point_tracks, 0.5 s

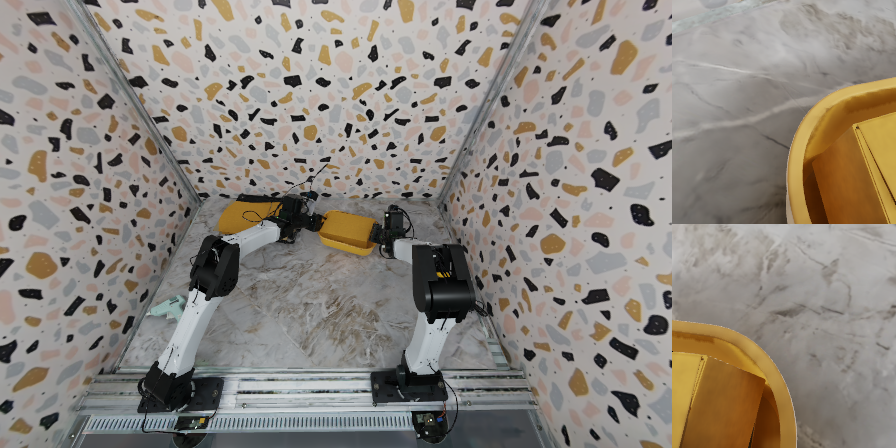R 174 33 919, -7 -14 99, 97 24 10, 52. L -65 -23 967, 58 -11 81, 79 32 -52, 52. Camera 791, 2 -64 -77
0: (389.0, 238.4, 0.801)
1: (371.5, 230.1, 0.916)
2: (388.7, 234.4, 0.923)
10: (300.0, 221.2, 0.870)
11: (327.0, 221.1, 0.948)
12: (313.9, 215.8, 0.986)

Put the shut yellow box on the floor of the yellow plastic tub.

0: (393.5, 240.1, 0.797)
1: (375.4, 231.5, 0.912)
2: (392.7, 235.9, 0.919)
10: (296.9, 220.2, 0.872)
11: (324.1, 220.2, 0.950)
12: (311.1, 214.9, 0.988)
